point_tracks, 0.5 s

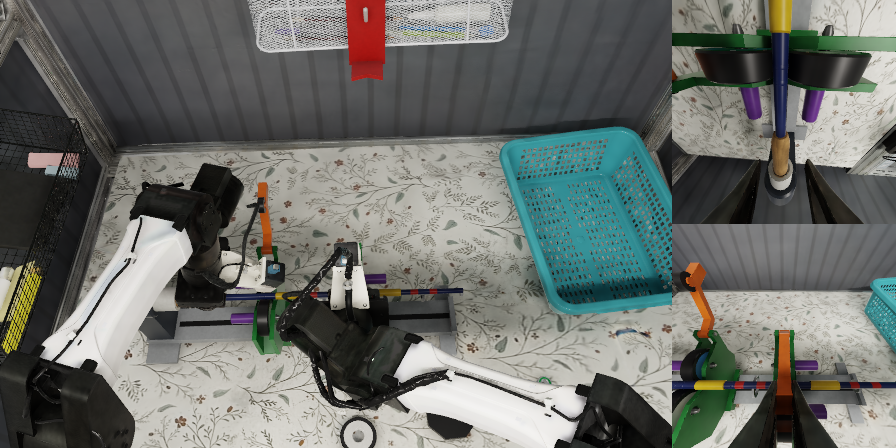R 23 96 819, 3 -43 90, 100 -5 -6, 14. L -199 105 845, -11 48 87, 1 88 -48, 42. Camera 924, -7 -53 -85
0: (351.1, 336.7, 0.710)
1: (340.2, 288.2, 0.820)
2: (362.8, 287.1, 0.818)
10: (200.0, 259.2, 0.741)
11: (206.1, 310.7, 0.831)
12: (210.0, 273.0, 0.860)

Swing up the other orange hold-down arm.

0: (346.5, 261.3, 0.697)
1: (337.7, 225.5, 0.809)
2: (358.5, 224.5, 0.807)
10: (200.0, 259.2, 0.741)
11: (206.1, 311.0, 0.830)
12: (210.1, 272.8, 0.861)
